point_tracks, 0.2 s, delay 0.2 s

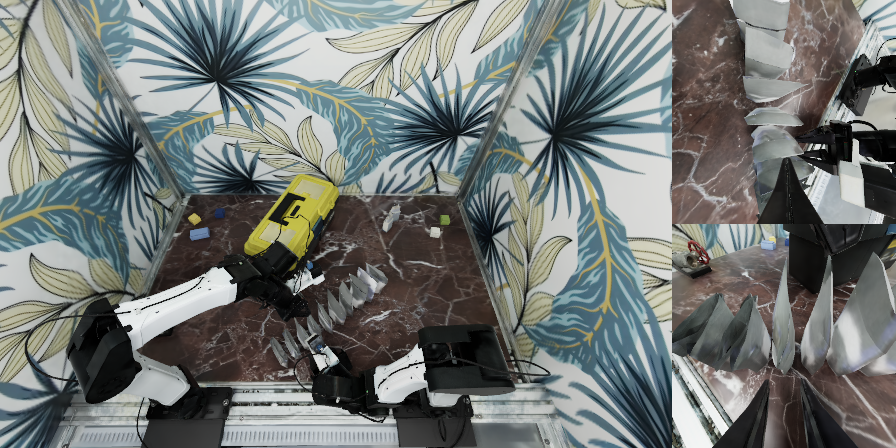R -54 349 803, -54 -20 82, 77 -50 39, 32. L -78 231 775, 54 58 61, 52 34 -78, 0. Camera 894, 0 -62 -78
0: (340.8, 381.6, 0.705)
1: (308.2, 360.1, 0.793)
2: (323.7, 347.2, 0.813)
10: (275.4, 292.4, 0.702)
11: (307.9, 314.8, 0.767)
12: (304.5, 310.4, 0.783)

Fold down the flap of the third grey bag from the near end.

0: (334.4, 374.3, 0.721)
1: (303.1, 354.3, 0.809)
2: (318.7, 341.4, 0.830)
10: (274.7, 293.3, 0.706)
11: (306.9, 316.0, 0.770)
12: (303.5, 311.5, 0.786)
